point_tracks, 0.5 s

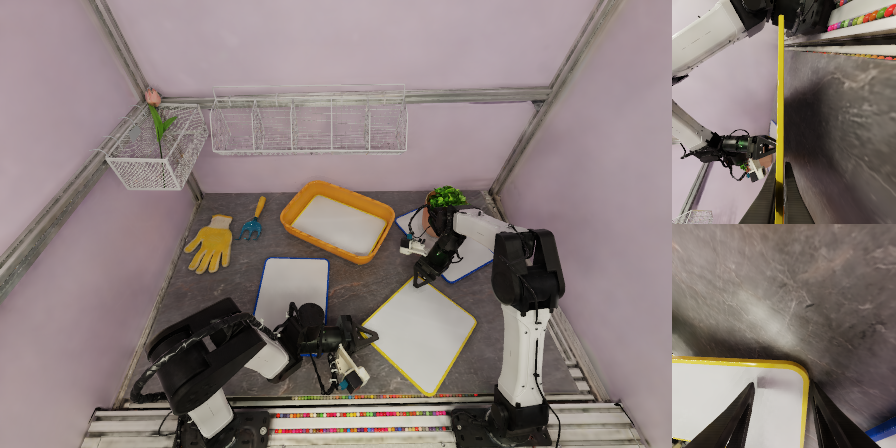R 258 171 853, -32 78 53, 66 -22 72, 54. L 87 274 686, 95 7 29, -23 77 60, 6. Camera 793, 0 -63 -77
0: (442.3, 251.6, 0.789)
1: (415.9, 285.1, 0.827)
2: (426.7, 276.3, 0.880)
10: (324.2, 339.4, 0.651)
11: (370.3, 339.7, 0.694)
12: (373.6, 334.0, 0.678)

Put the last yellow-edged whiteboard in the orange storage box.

0: (451.7, 245.1, 0.758)
1: (425.4, 281.6, 0.793)
2: (435.7, 272.5, 0.846)
10: (323.6, 337.1, 0.638)
11: (371.5, 336.2, 0.677)
12: (373.9, 331.8, 0.665)
